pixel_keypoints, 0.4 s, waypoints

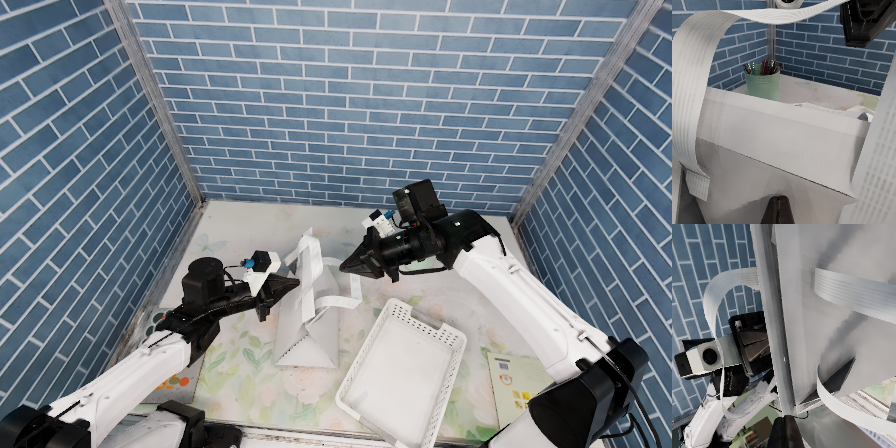R 21 85 617, -83 34 44, 55 62 55, 0. L -93 131 684, 89 -17 43, 42 66 -62, 0. Camera 816, 1 -68 -73

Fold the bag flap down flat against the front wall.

R557535518500559509505566510 L402610501459594501456584501
